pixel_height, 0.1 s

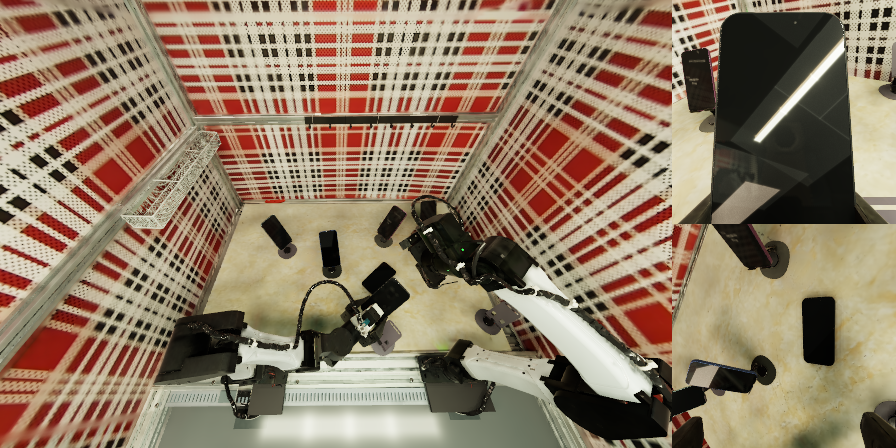R 220 507 295, -12 82 56, 56 52 -65, 93. L 115 635 189, 75 18 64, 62 17 -77, 72. Camera 799, 0 77 63, 100 0 0

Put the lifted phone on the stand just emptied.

R413254294504502499501 L360294175513495526460
